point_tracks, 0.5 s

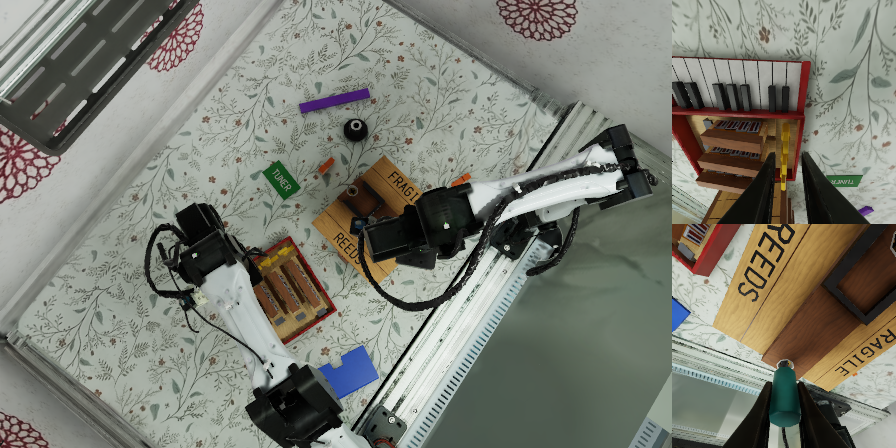R 139 37 835, -1 18 98, 19 -97 18, 24. L -185 94 897, 0 19 98, -58 -80 15, 27. Camera 985, 0 -19 -98
0: (423.6, 233.3, 0.717)
1: (408.9, 255.5, 0.831)
2: (412.6, 232.6, 0.839)
10: (229.2, 265.2, 0.779)
11: (236.8, 261.5, 0.901)
12: (249.8, 280.6, 0.894)

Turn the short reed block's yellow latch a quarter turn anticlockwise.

0: (425.2, 231.6, 0.702)
1: (411.3, 251.4, 0.817)
2: (414.1, 234.0, 0.823)
10: (229.1, 265.1, 0.779)
11: (236.7, 261.4, 0.901)
12: (249.9, 280.8, 0.894)
